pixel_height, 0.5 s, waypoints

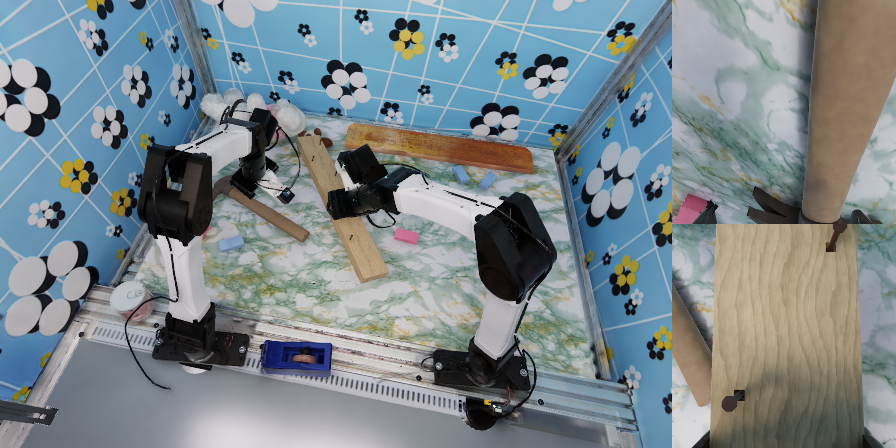R 32 739 530, -37 83 41, 90 22 37, 65. L -196 780 622, -12 97 22, -56 11 -82, 62. Camera 851, 2 84 54, 100 -2 0

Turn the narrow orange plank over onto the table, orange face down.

R340215073507503477487 L253196056489501506499
